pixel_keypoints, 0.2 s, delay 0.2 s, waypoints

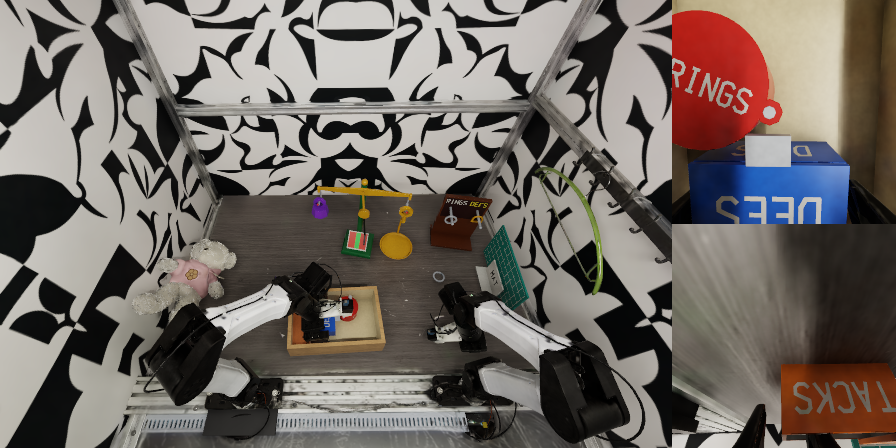R 404 345 841, 42 58 70, 7 -79 61, 24. L -34 288 847, 36 56 75, 5 79 -62, 88. Camera 903, 0 -62 -78

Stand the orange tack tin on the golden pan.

R633654499637683502634664496 L471625500489676495488618504
